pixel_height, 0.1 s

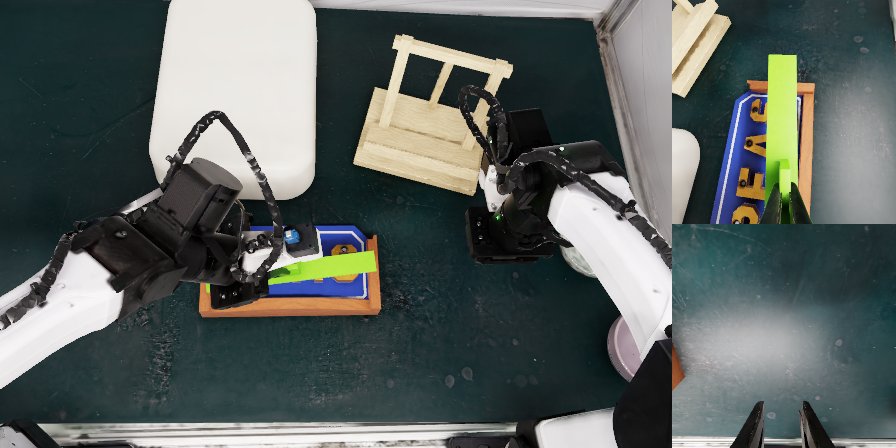R 261 754 275, 0 100 0, 100 0 4, 26. L -22 719 237, 65 75 15, 12 9 -99, 7. Camera 860, 6 92 38, 100 -7 0

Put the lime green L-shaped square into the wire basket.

R490254106500500500499 L265255182501489500493
